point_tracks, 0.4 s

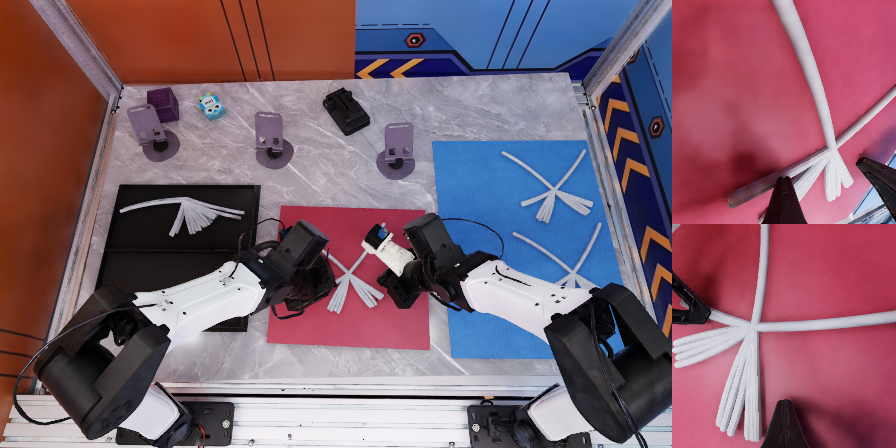R 93 112 868, -52 19 84, 61 -61 51, 0. L -17 123 863, 44 21 87, 82 -50 -29, 0. Camera 863, -2 -40 -92
0: (425.2, 275.5, 0.768)
1: (380.6, 284.4, 0.863)
2: (386.2, 277.5, 0.873)
10: (295.2, 281.0, 0.758)
11: (331.2, 284.7, 0.860)
12: (322.9, 289.4, 0.866)

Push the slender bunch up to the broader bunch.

0: (411.9, 292.5, 0.753)
1: (368.5, 300.4, 0.849)
2: (374.5, 293.3, 0.859)
10: (294.9, 282.0, 0.759)
11: (329.9, 286.4, 0.862)
12: (321.5, 291.2, 0.867)
